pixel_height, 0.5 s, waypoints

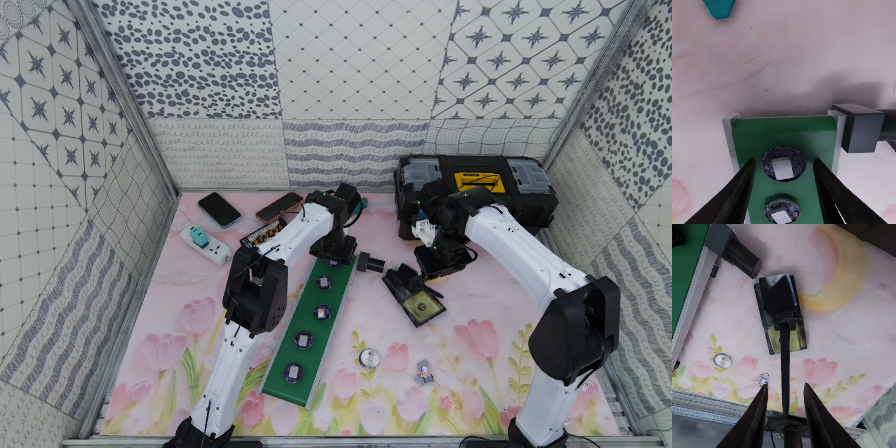R 219 721 449, -3 100 7, 95 0 33, 34. L -2 830 564, 5 99 15, 94 0 -34, 57. Camera 887, 0 77 64, 100 0 0

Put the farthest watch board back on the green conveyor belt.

R433275165500500500501 L335254079501500500501
